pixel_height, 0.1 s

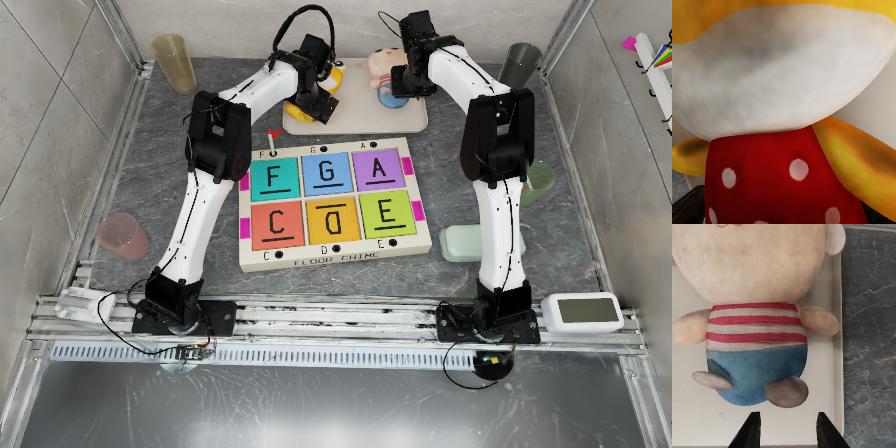R 182 744 755, 1 86 51, 100 -4 5, 35. L -64 801 755, 3 88 46, 87 21 -45, 91. Camera 840, 0 89 45, 100 -1 0

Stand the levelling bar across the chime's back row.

R437085151501503491499 L307094091500501500501
